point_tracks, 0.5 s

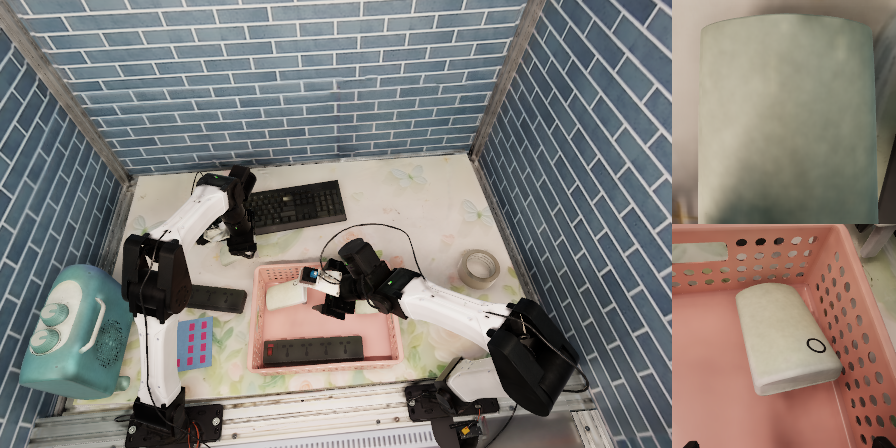R -36 157 858, -68 20 71, 15 -91 39, 77. L -236 56 987, 6 55 83, -17 -82 55, 65. Camera 904, -1 -57 -82
0: (357.7, 286.9, 0.773)
1: (317.4, 311.5, 0.838)
2: (324.1, 270.8, 0.877)
10: (236.0, 219.7, 0.887)
11: (248.0, 231.5, 1.010)
12: (249.3, 258.2, 0.964)

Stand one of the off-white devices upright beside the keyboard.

0: (357.6, 286.8, 0.772)
1: (317.3, 311.6, 0.838)
2: (324.1, 270.5, 0.877)
10: (234.2, 221.2, 0.889)
11: (244.5, 240.4, 0.999)
12: (245.3, 254.1, 0.974)
